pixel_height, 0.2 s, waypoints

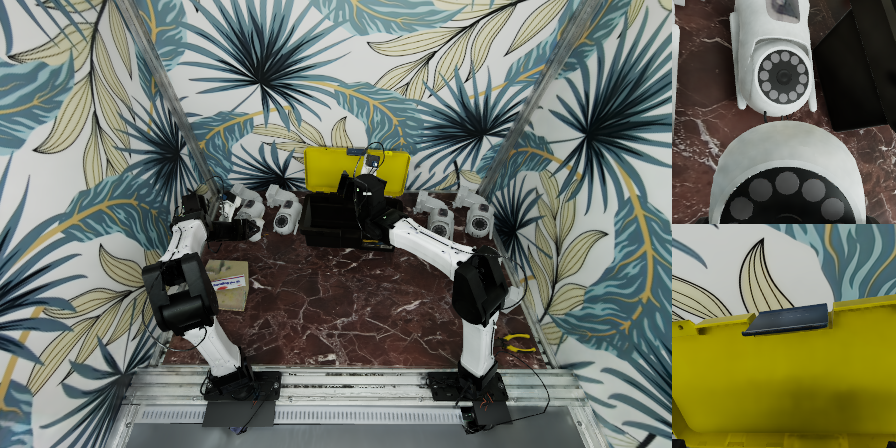R 73 584 646, -7 17 98, 97 22 3, 87. L -281 733 551, 54 66 52, 84 -46 -29, 62. Camera 884, 0 79 62, 100 0 0

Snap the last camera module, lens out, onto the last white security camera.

R359170305508514478501 L240230142502500513488
